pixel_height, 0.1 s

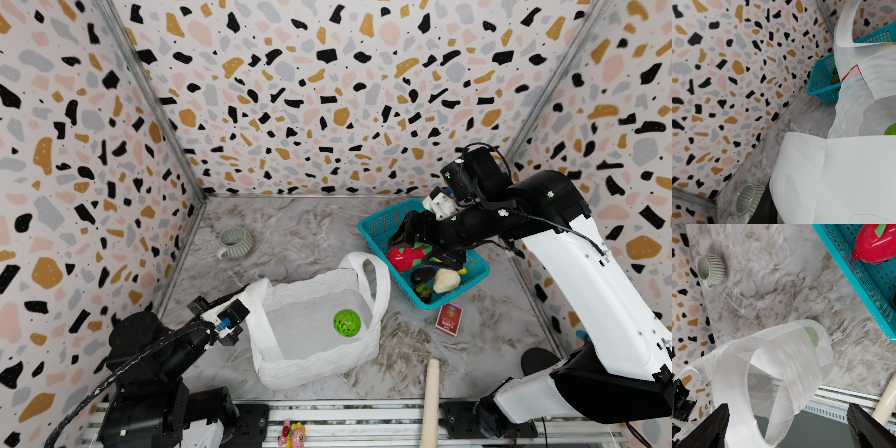R 155 453 308, -48 85 21, 85 51 -13, 84. L -166 492 241, 53 17 83, 62 58 -52, 7. Camera 794, 1 77 64, 100 -1 0

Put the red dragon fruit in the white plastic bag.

R404244313494518499501 L247290302500500500493
